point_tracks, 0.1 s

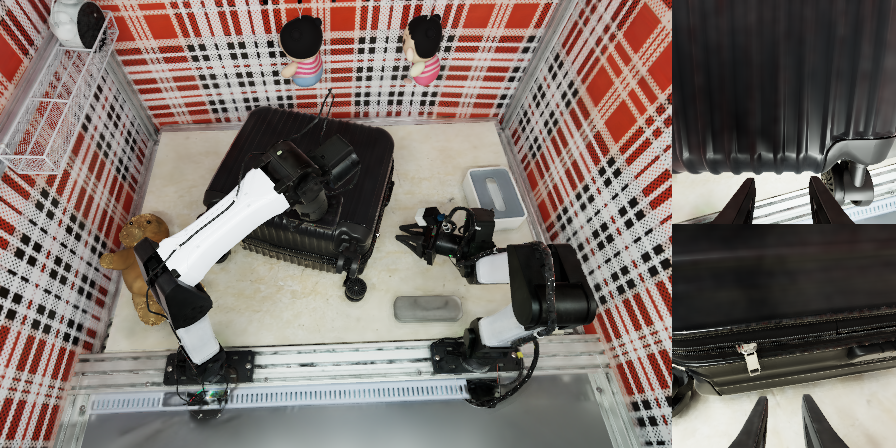R 166 24 946, -88 -22 41, 42 -78 47, 27. L -36 -11 790, 8 25 96, 97 21 -14, 36. Camera 930, -1 -50 -86
0: (451.7, 245.5, 0.896)
1: (399.7, 241.1, 0.935)
2: (406.0, 226.3, 0.957)
10: (309.9, 200.8, 0.674)
11: (331.5, 221.7, 0.786)
12: (305.6, 216.2, 0.793)

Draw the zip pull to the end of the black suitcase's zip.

0: (442.7, 250.5, 0.895)
1: (390.3, 246.6, 0.921)
2: (395.8, 230.8, 0.944)
10: (293.4, 182.4, 0.667)
11: (318.5, 206.2, 0.777)
12: (296.9, 200.1, 0.787)
